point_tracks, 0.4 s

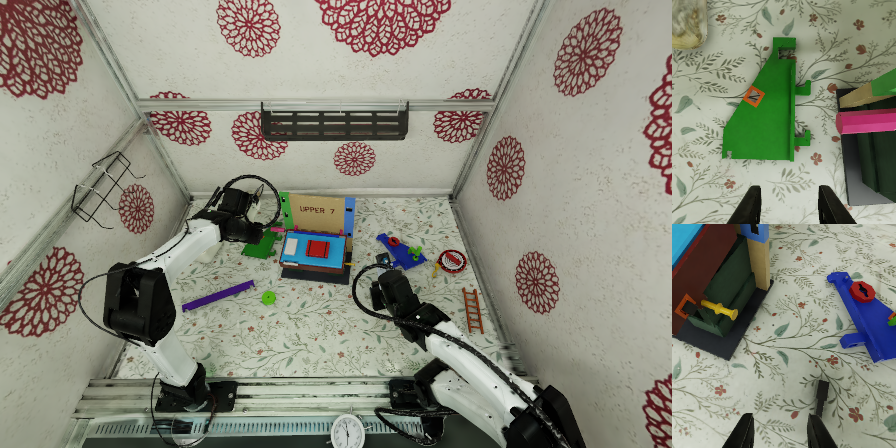R 130 172 825, -16 -19 97, 97 -22 11, 30. L -263 34 921, 11 16 98, 98 15 -14, 33. Camera 879, 0 -64 -77
0: (395.3, 301.4, 0.709)
1: (372.4, 285.0, 0.823)
2: (388.5, 280.8, 0.828)
10: (238.5, 229.4, 0.803)
11: (262.9, 235.8, 0.917)
12: (247.5, 233.3, 0.924)

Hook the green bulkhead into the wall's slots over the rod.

0: (395.3, 301.4, 0.709)
1: (372.4, 285.0, 0.823)
2: (388.7, 280.8, 0.828)
10: (246.3, 235.6, 0.861)
11: (269.3, 242.0, 0.973)
12: (255.3, 239.6, 0.982)
